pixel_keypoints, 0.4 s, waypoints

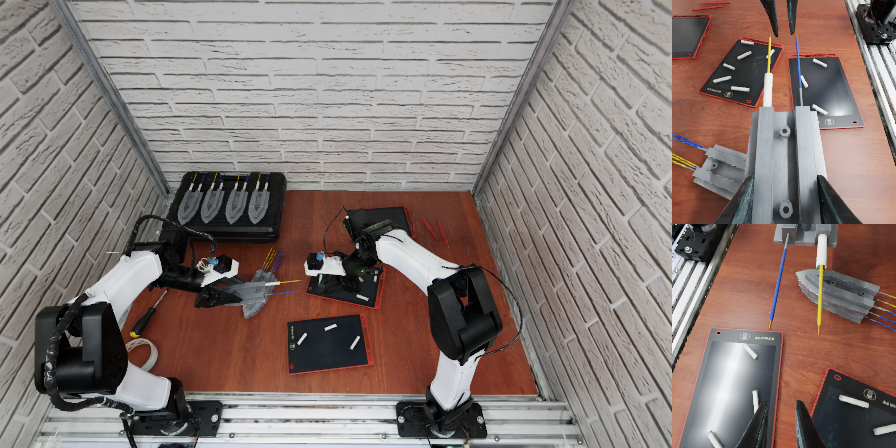R -29 164 851, -68 59 44, -20 -72 66, 17. L -246 167 832, 81 33 49, 7 77 -64, 42. Camera 910, 1 -63 -78

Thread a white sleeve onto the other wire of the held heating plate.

R529581524496626516493610509 L353582500402606516403595484
